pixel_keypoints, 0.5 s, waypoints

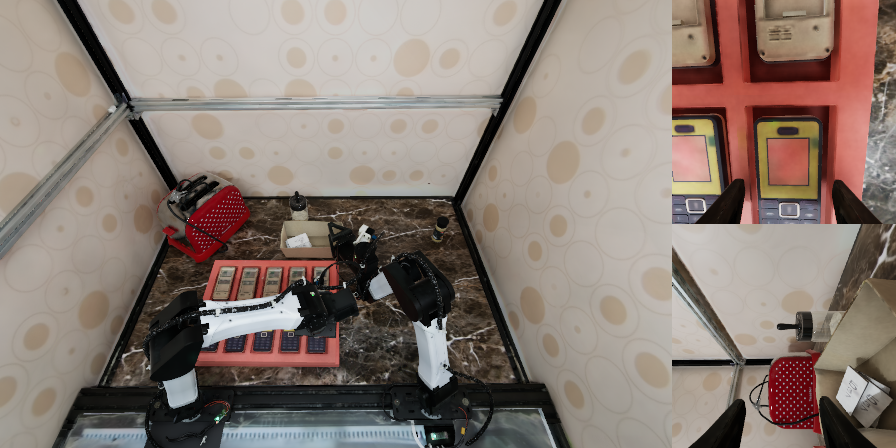R -13 24 954, -53 -65 54, 0 64 76, 56. L -53 283 818, -3 41 91, 100 5 1, 61. Camera 885, 0 -64 -77

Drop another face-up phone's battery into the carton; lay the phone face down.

R517550500496499496496523504 L478649482497654485466654486
